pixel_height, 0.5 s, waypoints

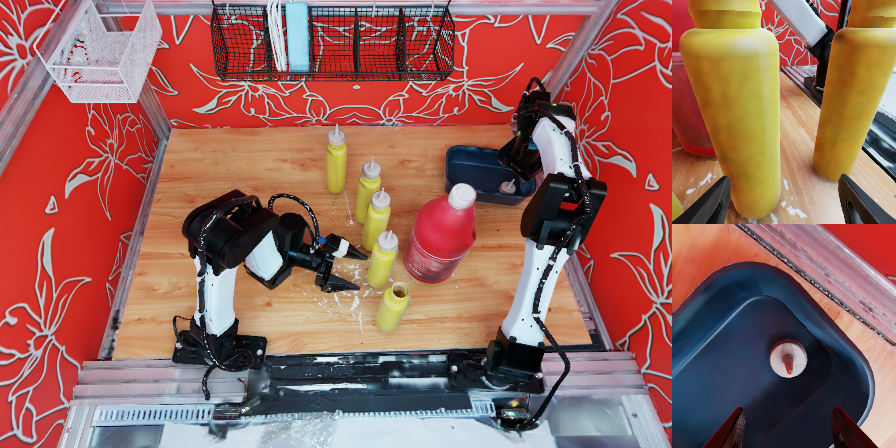R 494 774 632, 23 96 17, 60 0 -80, 55. L 62 787 345, 96 10 -26, -26 -1 -97, 76. Camera 871, 1 86 51, 100 -1 0

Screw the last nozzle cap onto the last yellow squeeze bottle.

R512173083500497500499 L355293084501489510501
